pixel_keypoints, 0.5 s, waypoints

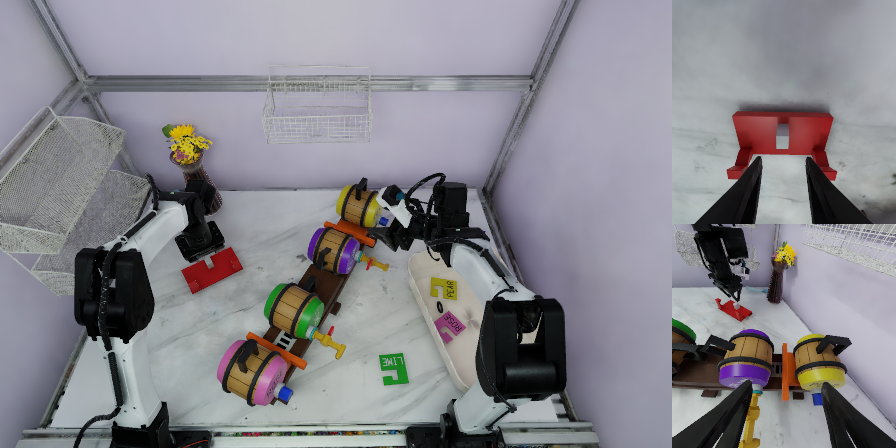R 102 -12 861, -76 -16 63, 49 -79 38, 68. L -345 79 975, -12 49 86, 83 -43 36, 44. Camera 884, 0 -64 -77

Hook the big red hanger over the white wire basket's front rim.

R590466583535475551550438567 L362513500382537499361552501
